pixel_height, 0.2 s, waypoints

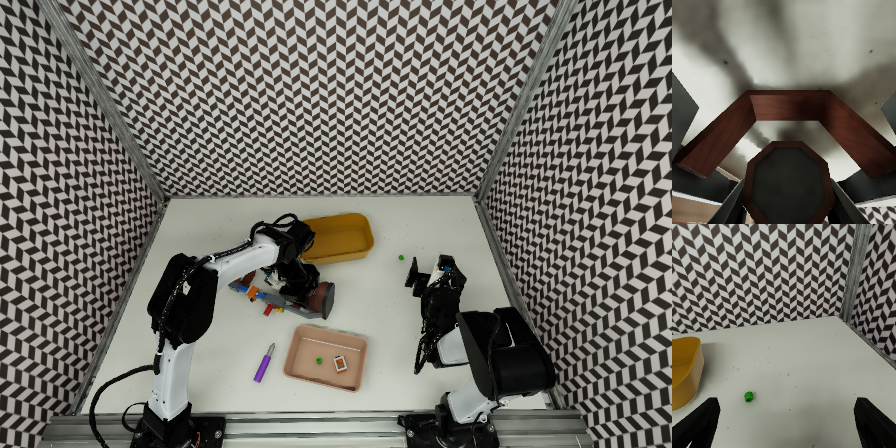R 251 761 480, 16 11 98, 99 4 -16, 93. L -78 844 427, 36 92 -16, 39 0 92, 52. Camera 892, -1 77 63, 100 1 0

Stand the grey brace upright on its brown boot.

R434265132 L310291084510506505458
